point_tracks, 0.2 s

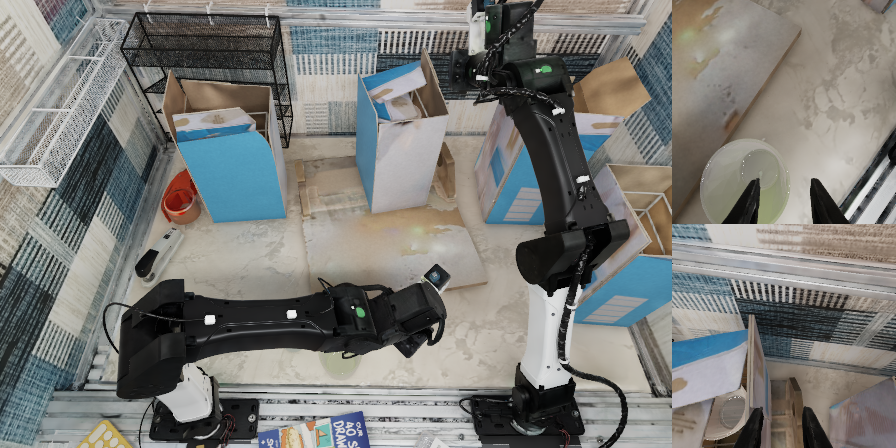R 242 -305 787, -9 -44 89, 99 -10 5, 26. L 143 172 754, 48 10 87, 66 61 -44, 35. Camera 861, -2 -56 -83
0: (489.2, 71.3, 0.679)
1: (451.0, 65.5, 0.785)
2: (474.3, 63.7, 0.788)
10: (389.9, 324.8, 0.649)
11: (425.2, 328.4, 0.742)
12: (402.9, 307.1, 0.766)

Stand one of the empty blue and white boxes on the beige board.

0: (518.5, 69.3, 0.654)
1: (476.2, 65.8, 0.763)
2: (500.5, 63.6, 0.764)
10: (389.9, 324.7, 0.649)
11: (425.4, 328.6, 0.742)
12: (402.7, 306.9, 0.766)
